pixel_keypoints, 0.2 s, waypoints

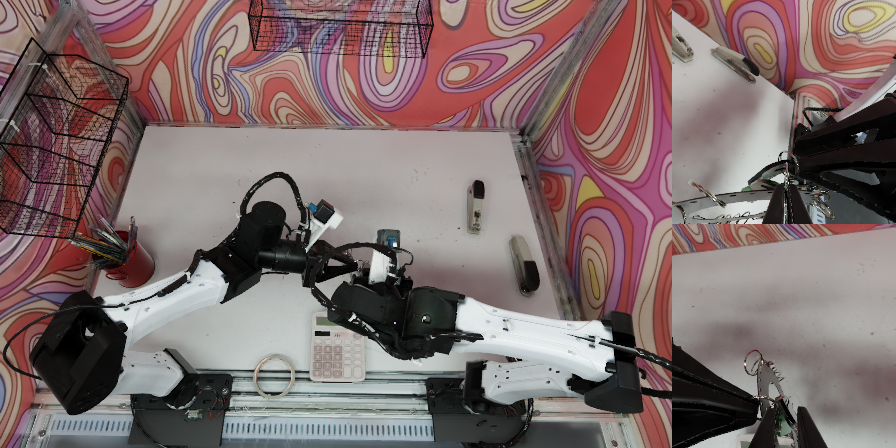R 63 83 761, -13 -41 90, 98 6 17, 13. L 27 78 778, 97 16 19, 12 37 -92, 1. Camera 932, 1 -50 -87

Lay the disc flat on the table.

R551628503528557491543559491 L454546501517553510515548503
